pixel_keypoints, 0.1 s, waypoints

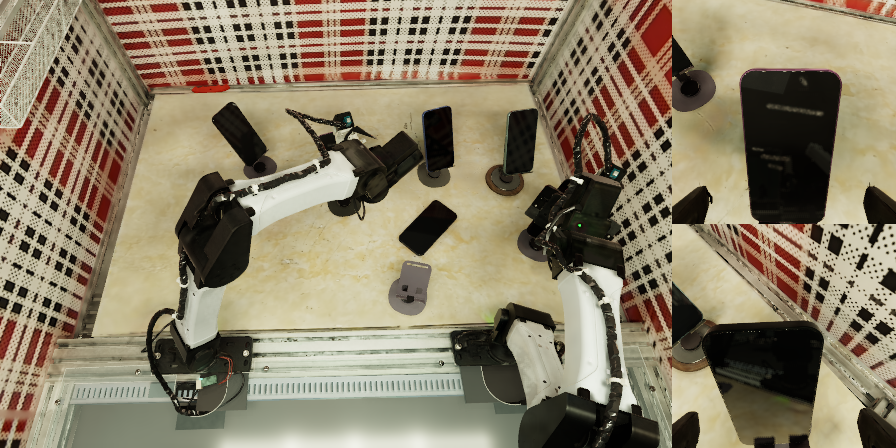R 460 -23 756, 51 -25 82, 77 56 -31, 94. L 17 -127 827, -25 -34 91, 95 -28 15, 93. Camera 829, -2 -47 -88

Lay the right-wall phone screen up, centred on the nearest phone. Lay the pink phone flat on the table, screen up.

R725516539702459524757503528 L518406531529391532479410533
